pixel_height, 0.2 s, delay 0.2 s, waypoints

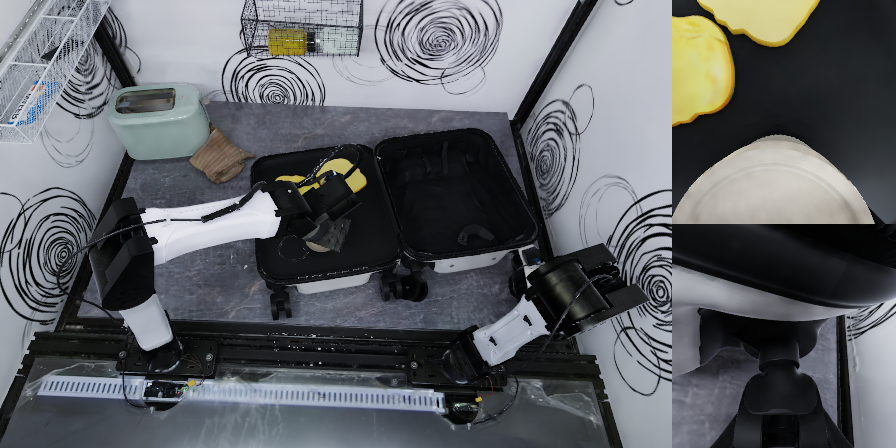R 462 858 393, -1 45 89, 91 -36 19, 42. L -19 748 433, 14 88 45, 93 3 -36, 78. Camera 894, 1 86 51, 100 -2 0

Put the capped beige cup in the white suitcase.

R522269034501499502494 L324226141506498496494
